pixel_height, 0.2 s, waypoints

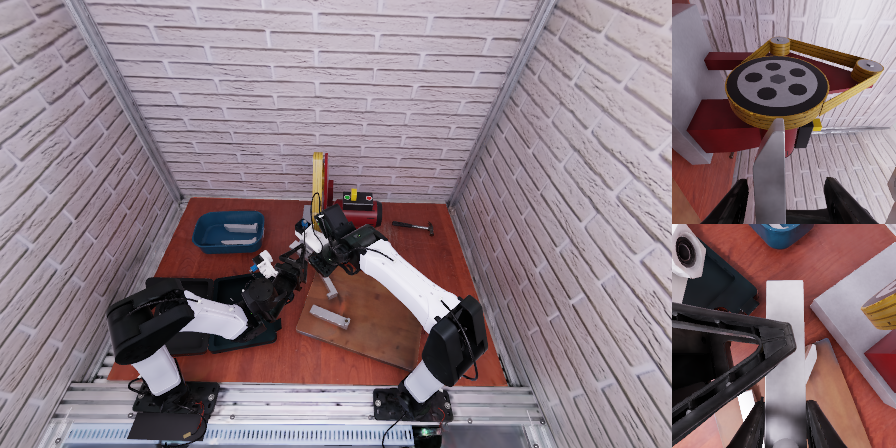R -27 677 442, -40 84 36, 61 -4 79, 27. L -70 682 464, 41 -7 91, -4 -100 -6, 54. Camera 887, 3 76 65, 100 -3 0

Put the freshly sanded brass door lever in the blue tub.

R318260210499500501473 L305254200498501502499
